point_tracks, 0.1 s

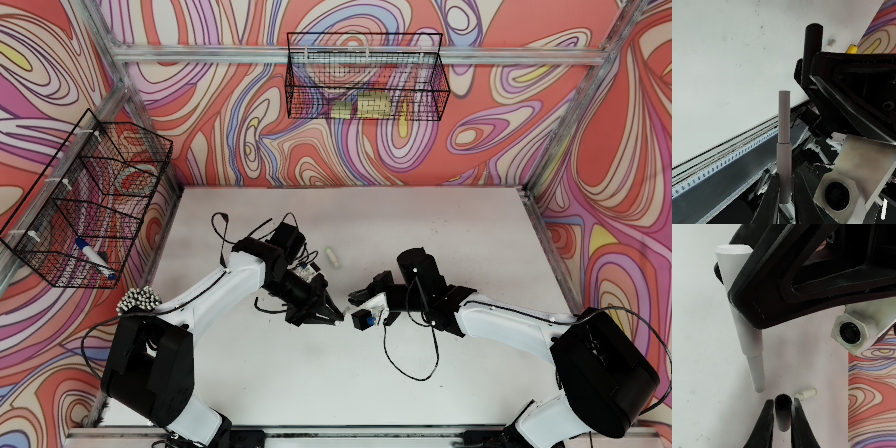R 43 167 834, -81 12 58, -25 -96 -15, 11. L -2 195 766, 74 59 31, 67 -65 -37, 10. Camera 880, 0 -63 -78
0: (404.2, 297.9, 0.765)
1: (357.0, 304.7, 0.836)
2: (353.6, 292.0, 0.832)
10: (289.5, 287.6, 0.729)
11: (340.0, 314.8, 0.761)
12: (330.4, 322.8, 0.772)

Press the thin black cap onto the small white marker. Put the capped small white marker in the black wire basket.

0: (403.7, 299.8, 0.766)
1: (356.0, 305.8, 0.835)
2: (353.6, 297.5, 0.832)
10: (285.8, 289.9, 0.712)
11: (336.5, 317.9, 0.747)
12: (330.0, 323.3, 0.754)
